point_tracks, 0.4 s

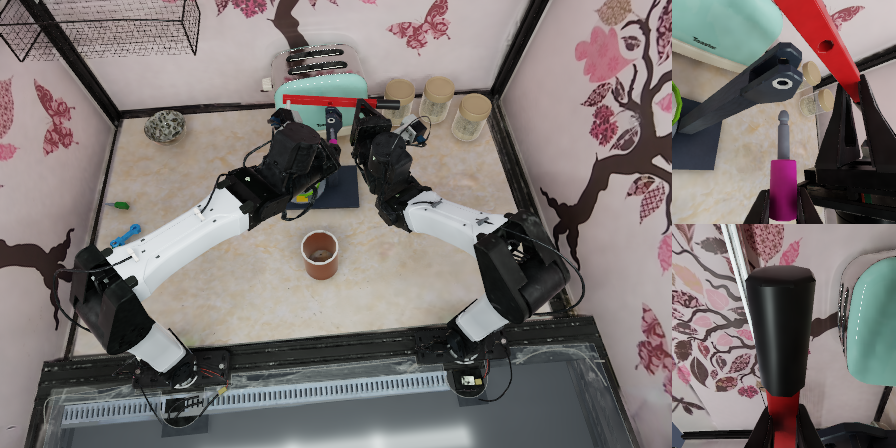R 53 -239 808, -20 -89 40, -10 43 90, 16. L -8 -144 790, 45 -45 77, 70 -37 -62, 15. Camera 915, -1 -45 -89
0: (375.5, 156.1, 0.760)
1: (363.0, 101.8, 0.792)
2: (360.1, 113.9, 0.824)
10: (301.1, 173.1, 0.697)
11: (338.1, 148.3, 0.779)
12: (326.1, 156.6, 0.800)

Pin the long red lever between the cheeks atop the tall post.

0: (376.2, 160.6, 0.772)
1: (362.9, 109.4, 0.810)
2: (361.2, 115.9, 0.828)
10: (301.0, 173.1, 0.697)
11: (335.4, 150.1, 0.783)
12: (328.6, 154.8, 0.796)
